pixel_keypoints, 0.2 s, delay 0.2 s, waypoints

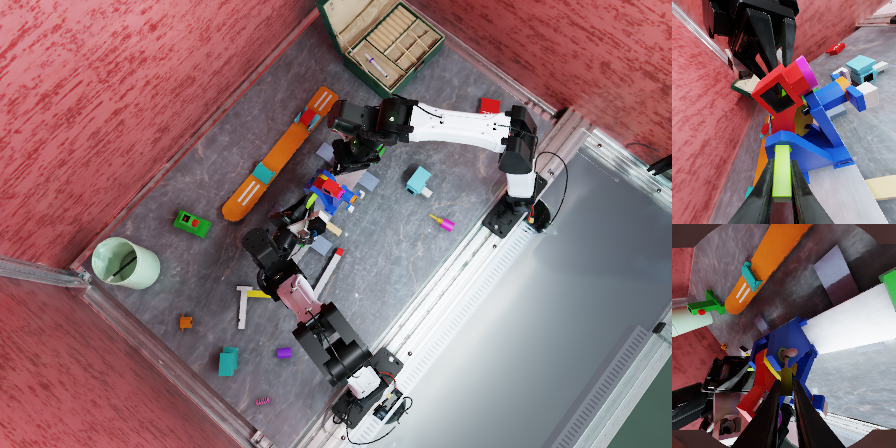R 9 -126 1205, -43 41 81, 83 -16 53, 11. L -67 -52 1229, 46 -81 38, 65 59 48, 14. Camera 1323, 0 -20 -98

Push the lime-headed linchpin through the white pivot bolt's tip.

R526377503499419506506418501 L449528499478471496472463501
